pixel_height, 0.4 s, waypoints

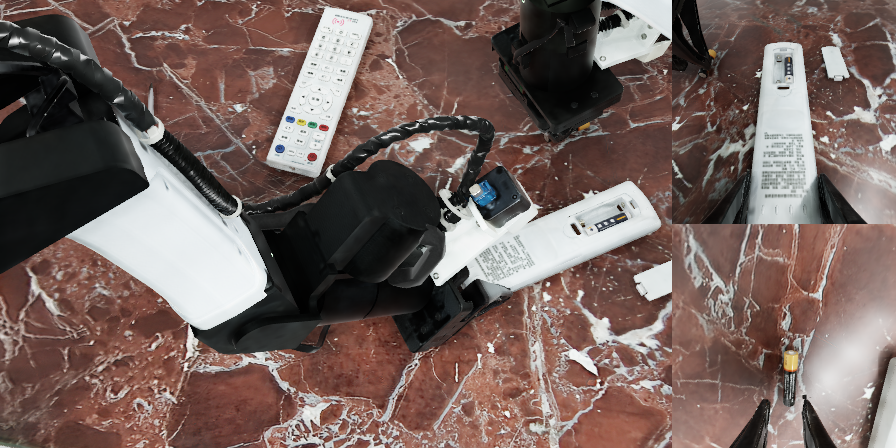R 191 672 489, 17 98 7, 43 -1 -90, 25. L 118 683 345, 74 57 35, 41 1 -91, 49. Camera 700, 0 87 49, 100 0 0

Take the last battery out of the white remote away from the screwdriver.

R577120061498458505517 L481270017500500500457
